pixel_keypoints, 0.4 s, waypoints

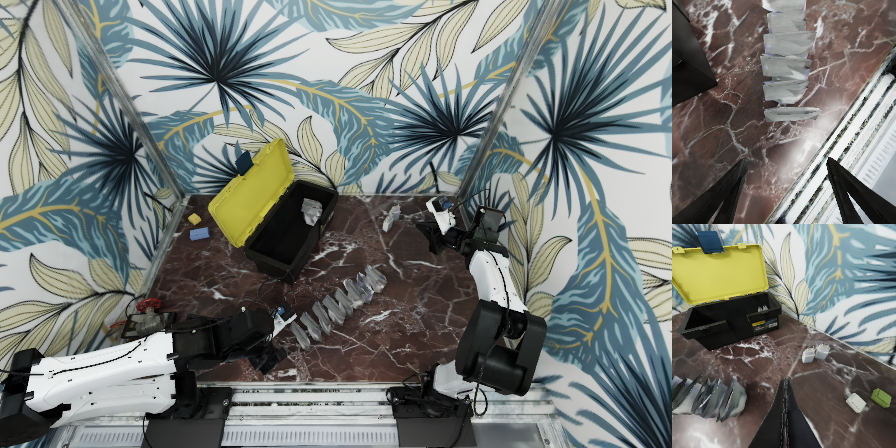R 237 5 841, -62 -30 72, 74 -52 42, 0. L -147 288 740, 41 27 87, 63 61 -48, 82. Camera 894, 0 -62 -78

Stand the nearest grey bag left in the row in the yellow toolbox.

R622524500581506500585500500 L412682517457702512434650516
